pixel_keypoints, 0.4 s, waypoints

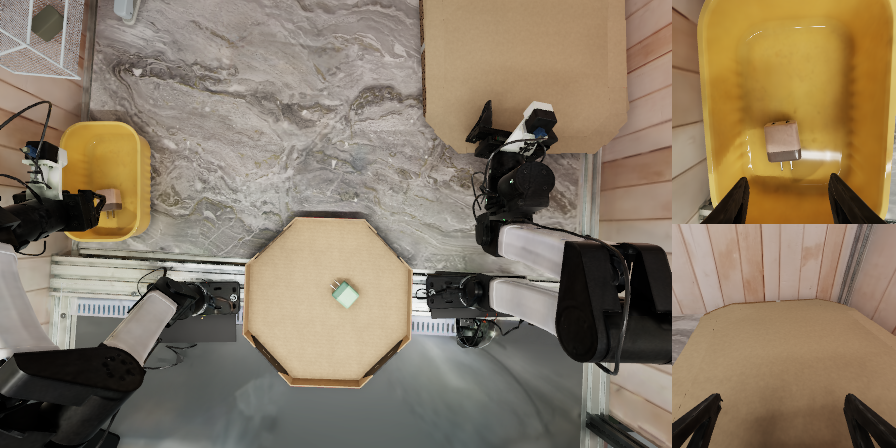R 336 -212 635, 20 -96 19, 98 20 -4, 93. L -481 -45 637, -8 -31 95, 100 0 8, 57. Camera 739, 0 -2 -100

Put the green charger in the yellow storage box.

R669421500 L264488507332475505289446507
